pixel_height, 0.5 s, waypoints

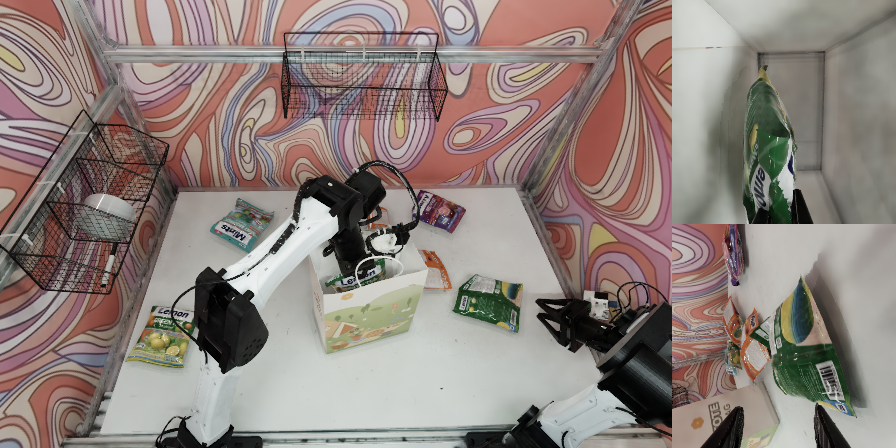R 473 792 400, -51 48 72, 27 88 -39, 40. L 50 678 431, 24 97 2, 25 -4 -97, 10. Camera 880, 0 77 64, 100 0 0

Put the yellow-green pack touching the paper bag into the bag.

R542310088500500500499 L355289152486501516499
